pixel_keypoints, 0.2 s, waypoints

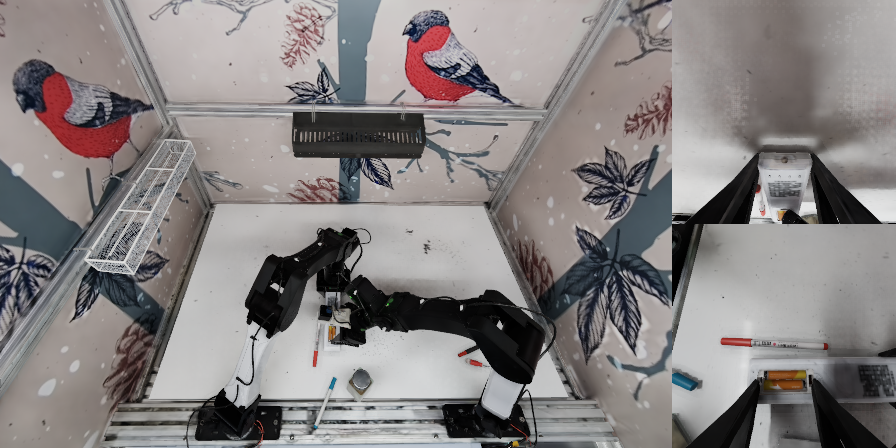R 0 309 850, -63 51 59, 3 -74 67, 51. L -10 223 949, -3 73 68, 100 3 2, 49. Camera 884, 2 -64 -76

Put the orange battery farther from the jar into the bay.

R529639488499675494499643486 L500569507504602508495603510
